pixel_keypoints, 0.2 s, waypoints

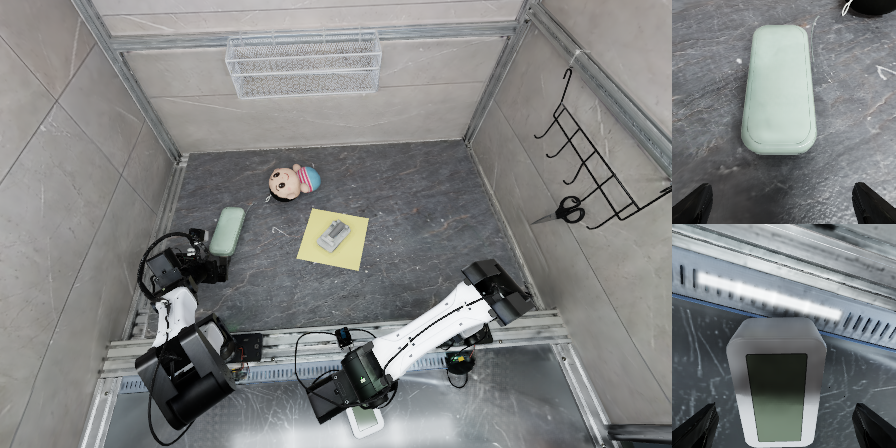R 52 370 699, 2 54 84, 94 -29 17, 91. L -363 101 900, 7 -28 96, 100 8 -5, 91. Camera 871, 0 -54 -84

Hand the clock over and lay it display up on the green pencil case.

R525734500499758499546728501 L354577493396553493356547494
